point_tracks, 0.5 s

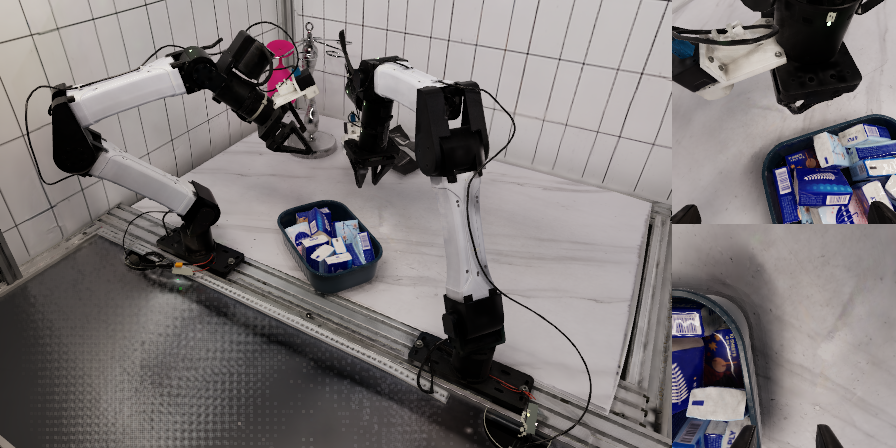R 67 -94 1103, -8 75 65, 93 -18 33, 30. L -67 -172 1033, 74 45 49, 16 59 -79, 90. Camera 718, 1 -80 -59
0: (374.6, 131.6, 1.024)
1: (356.6, 182.2, 1.095)
2: (377.9, 178.5, 1.111)
10: (253.6, 104.4, 0.974)
11: (306.0, 151.4, 0.990)
12: (300.0, 126.1, 1.076)

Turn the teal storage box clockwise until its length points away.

0: (364.2, 129.8, 1.028)
1: (347.4, 183.9, 1.085)
2: (368.0, 180.4, 1.105)
10: (253.6, 104.5, 0.974)
11: (305.9, 151.5, 0.990)
12: (299.9, 126.2, 1.077)
